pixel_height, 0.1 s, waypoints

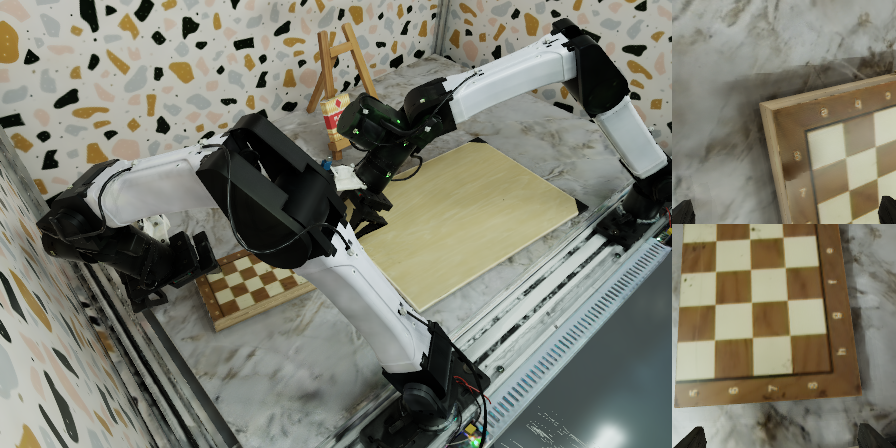R 4 574 592, -55 79 -27, -44 0 90, 80. L -233 579 464, 22 90 38, 88 -35 33, 95. Camera 637, 0 70 72, 100 0 0

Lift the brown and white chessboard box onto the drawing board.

R339223063500500500501 L189281059499499501488
